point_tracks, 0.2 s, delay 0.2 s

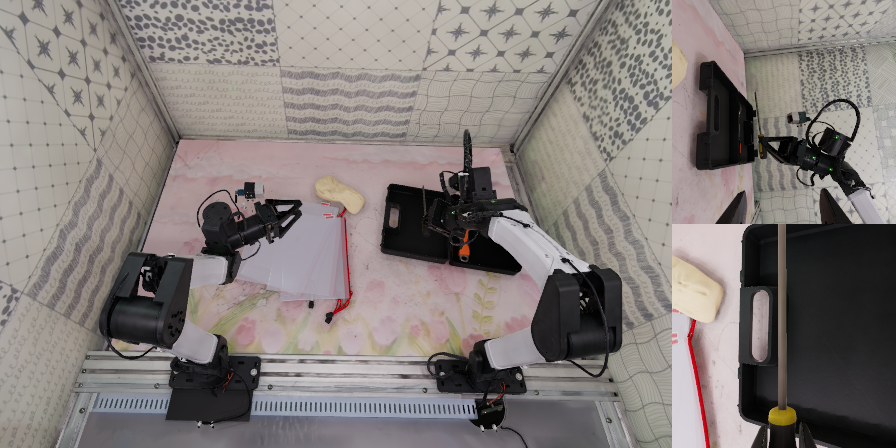R 238 -6 916, -37 6 93, 87 37 32, 16. L -96 -34 848, 86 -41 30, 9 -46 -88, 43. Camera 889, 2 -54 -84
0: (460.9, 218.1, 0.804)
1: (423.0, 218.9, 0.910)
2: (434.0, 224.1, 0.922)
10: (248.6, 230.3, 0.813)
11: (295.6, 202.8, 0.821)
12: (296.0, 216.0, 0.876)

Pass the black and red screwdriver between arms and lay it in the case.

0: (484.5, 218.2, 0.802)
1: (453.5, 220.5, 0.918)
2: (460.4, 222.7, 0.921)
10: (248.5, 236.5, 0.825)
11: (295.8, 210.8, 0.840)
12: (295.4, 225.7, 0.893)
